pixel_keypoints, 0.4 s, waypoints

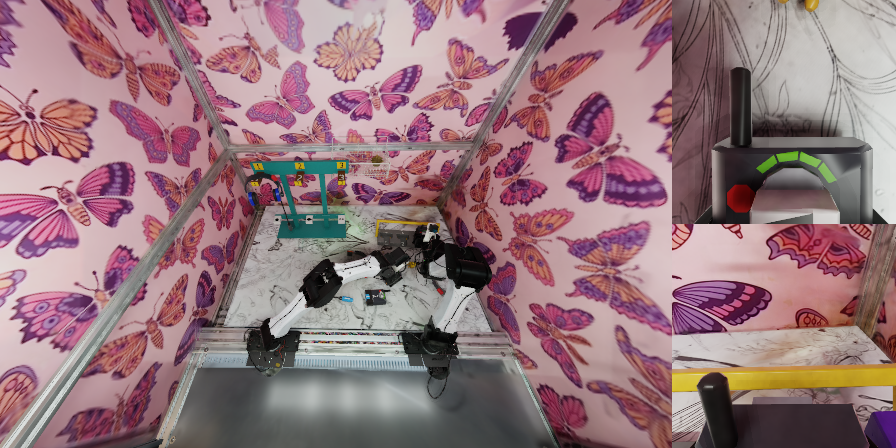R 448 37 960, 15 -69 70, 99 10 -12, 64. L 259 241 894, 39 40 83, 49 67 -56, 64. Camera 872, -2 -63 -78

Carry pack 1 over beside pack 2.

R592537496581509493595510495 L550568500562590493547562507
